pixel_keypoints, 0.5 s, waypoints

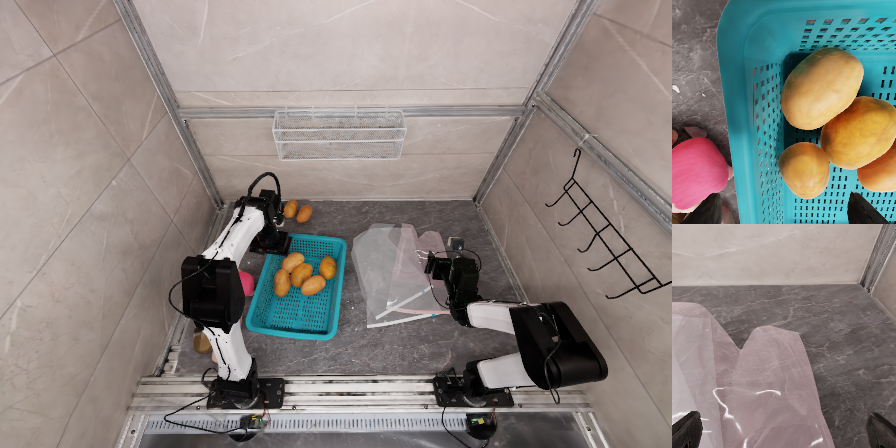R 361 104 902, 13 -51 85, 99 6 -11, 92. L -199 95 885, 0 56 83, 99 11 -8, 70. Camera 879, -1 -65 -76

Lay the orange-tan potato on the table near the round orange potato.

R617584500 L434527456455563454430557456
